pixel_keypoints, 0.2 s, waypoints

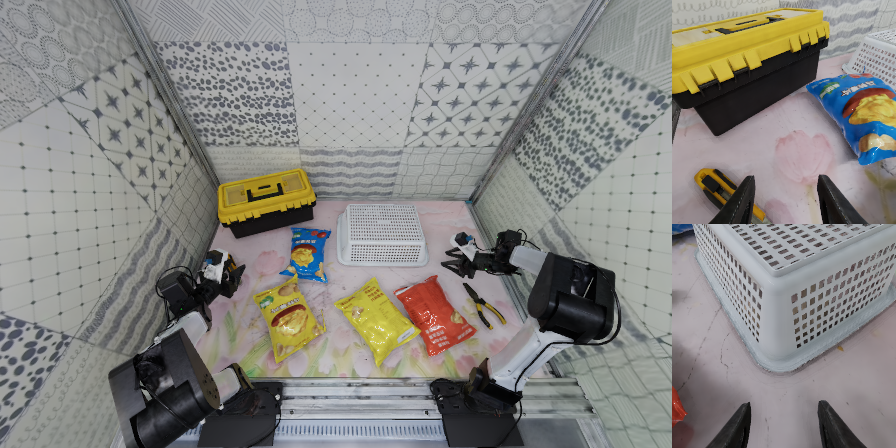R 391 122 841, -67 2 74, 56 -64 53, 48. L -316 131 749, 32 -49 81, 93 33 -17, 48. Camera 799, 0 -63 -78

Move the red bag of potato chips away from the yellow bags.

R652565467607569452614552474 L367626490408586474390577498
